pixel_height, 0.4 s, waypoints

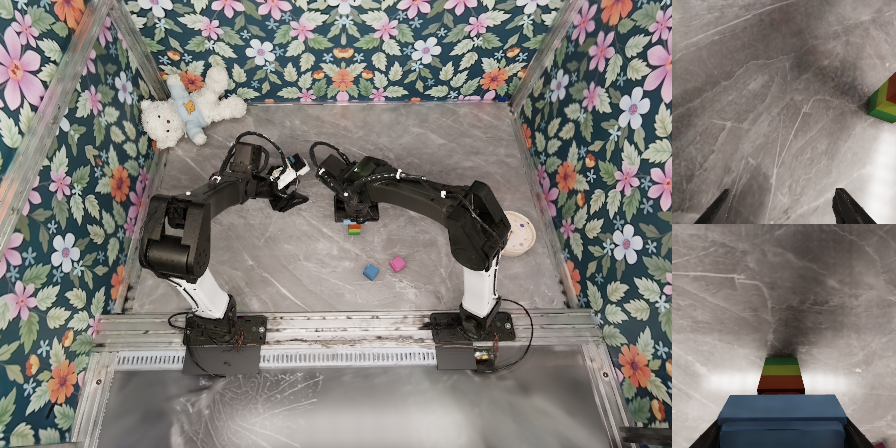R 47 873 473, 1 98 21, 100 -2 3, 63. L -101 872 548, 71 64 30, 40 -2 -92, 60. Camera 959, 0 89 46, 100 0 0

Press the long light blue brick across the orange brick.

R355217082500500500459 L300191088501500500501
